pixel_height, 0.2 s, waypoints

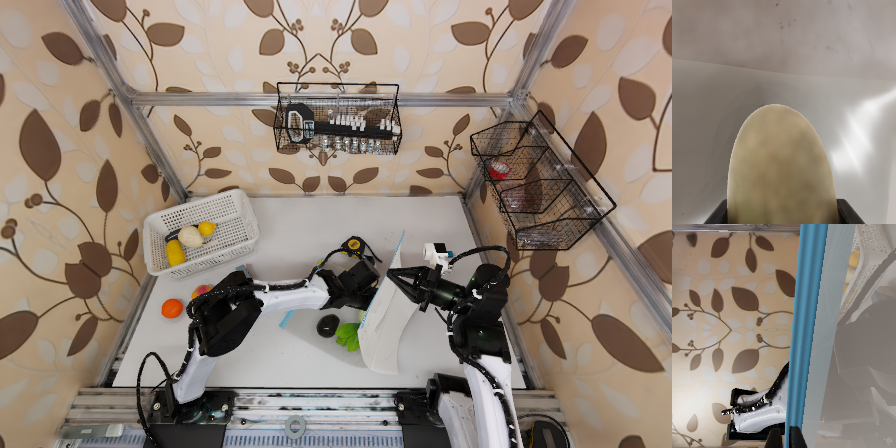R 120 568 321, -89 3 45, 3 100 -1, 4. L 98 833 385, 47 84 27, 85 -36 -39, 48. Camera 882, 0 78 63, 100 1 0

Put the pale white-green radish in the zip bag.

R393274314500500500497 L373300042502499498496
